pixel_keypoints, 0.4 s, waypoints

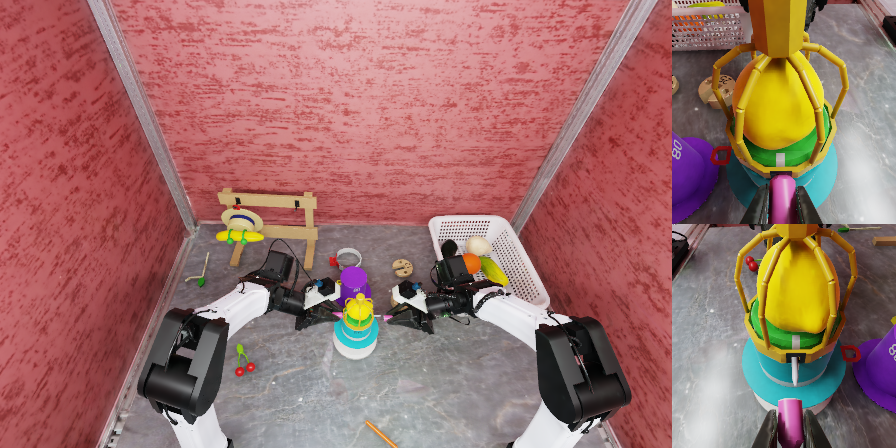R 140 231 833, -88 32 34, 1 -72 70, 13. L -4 224 833, 87 35 34, -1 72 -70, 14. Camera 888, 2 -69 -72

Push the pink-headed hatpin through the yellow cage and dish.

R602620498554641507553630495 L454615501498640506499629494
